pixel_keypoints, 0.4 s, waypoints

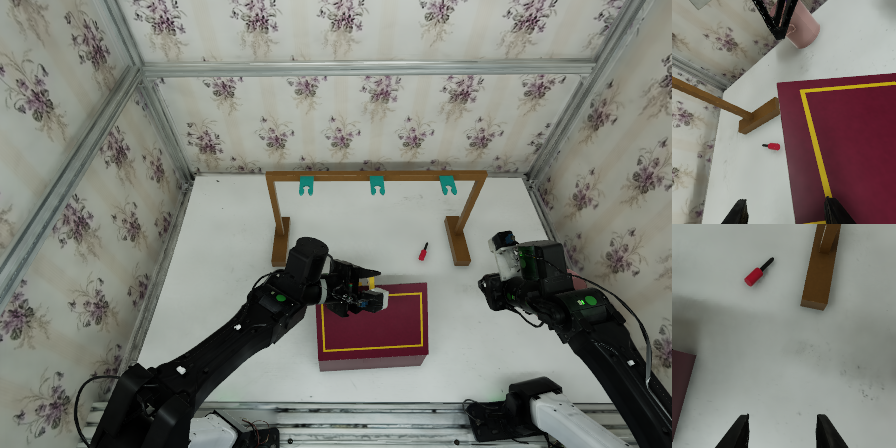R 338 128 799, -12 -1 99, 98 -16 12, 38. L 77 125 759, 86 2 51, -7 99 8, 42. Camera 891, 0 -61 -79

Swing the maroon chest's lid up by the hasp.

R688604500641591500666584500 L486640429539623436541610430
